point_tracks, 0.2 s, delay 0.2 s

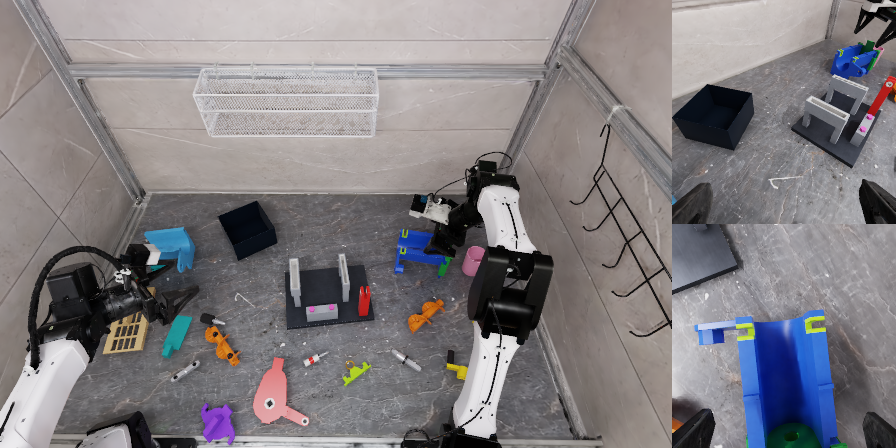R 243 28 933, -42 38 83, 32 -79 52, 94. L -322 111 765, 68 -31 67, 71 50 -49, 94. Camera 873, 0 -65 -76
0: (466.3, 216.2, 0.834)
1: (428.2, 253.8, 0.904)
2: (436.5, 217.3, 0.963)
10: (117.4, 304.1, 0.685)
11: (194.2, 294.4, 0.736)
12: (166.5, 262.7, 0.793)

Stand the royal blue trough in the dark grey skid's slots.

0: (467.0, 216.8, 0.851)
1: (430.7, 256.1, 0.914)
2: (433.7, 219.2, 0.977)
10: (117.8, 306.6, 0.691)
11: (193.9, 297.5, 0.735)
12: (168.3, 262.3, 0.791)
